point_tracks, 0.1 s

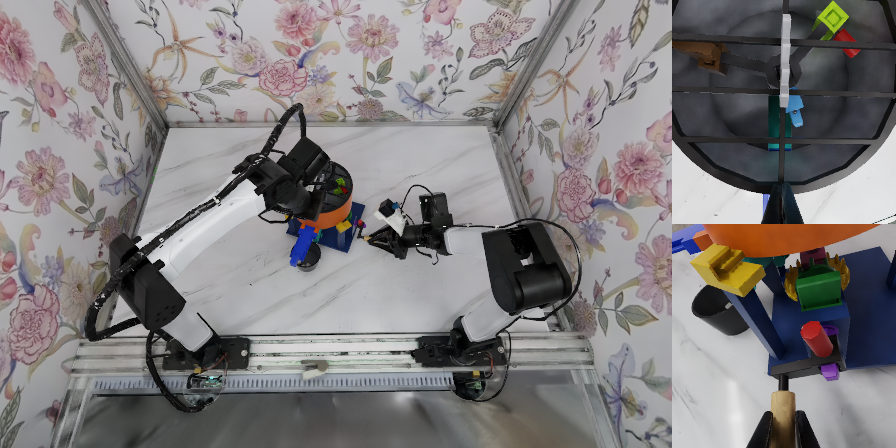R 100 42 945, -86 10 51, 32 -66 68, 14. L -66 -36 820, 17 15 98, 94 27 -20, 0. Camera 903, 0 -50 -87
0: (417.7, 235.9, 0.884)
1: (372.0, 244.2, 0.934)
2: (375.3, 235.4, 0.956)
10: (292.7, 196.6, 0.703)
11: (311.5, 209.3, 0.818)
12: (303.4, 207.0, 0.822)

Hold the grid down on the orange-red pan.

0: (417.0, 237.5, 0.906)
1: (373.0, 243.4, 0.960)
2: (374.9, 238.3, 0.974)
10: (296.9, 201.7, 0.729)
11: (311.9, 216.7, 0.843)
12: (304.1, 214.4, 0.847)
